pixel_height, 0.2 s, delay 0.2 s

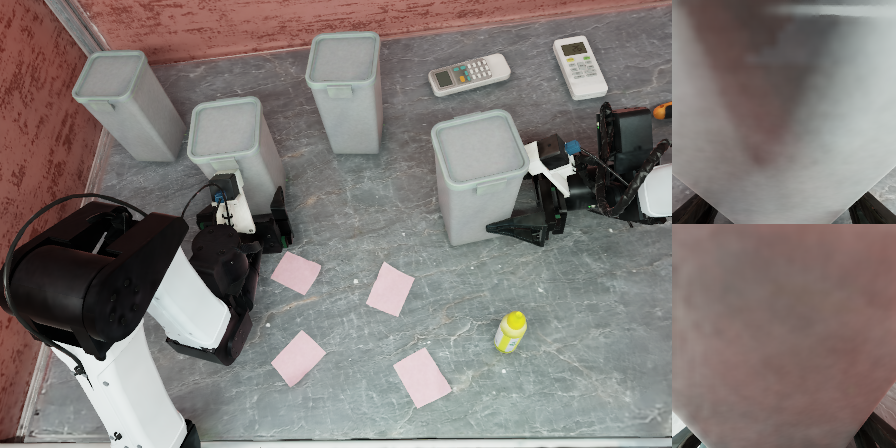R 120 648 371, -99 13 4, 4 1 100, 87. L -238 646 406, -1 22 97, 100 1 1, 85. Camera 697, -14 87 47, 99 16 0

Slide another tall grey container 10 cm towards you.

R493199049500500500505 L252198051500500500507
